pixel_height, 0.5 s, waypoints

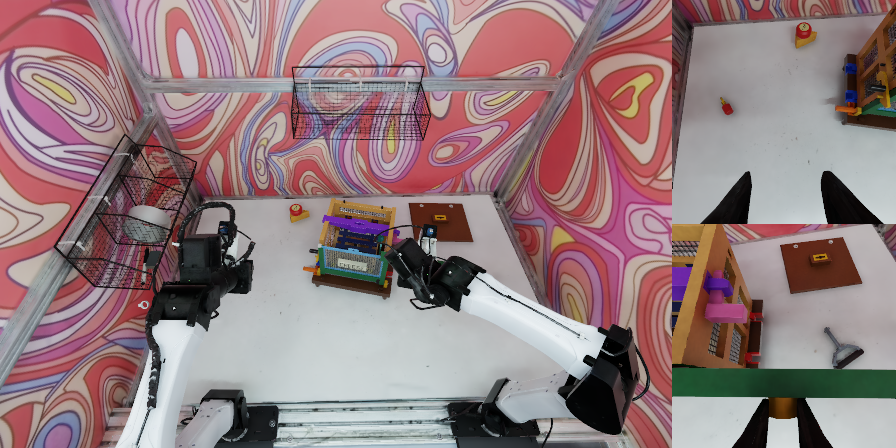R 199 693 422, 14 72 68, 98 0 -20, 21. L -230 648 396, 4 72 69, 100 0 -5, 48. Camera 905, 0 77 63, 100 1 0

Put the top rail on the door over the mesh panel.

R409267213501499502479 L239269257500500500501
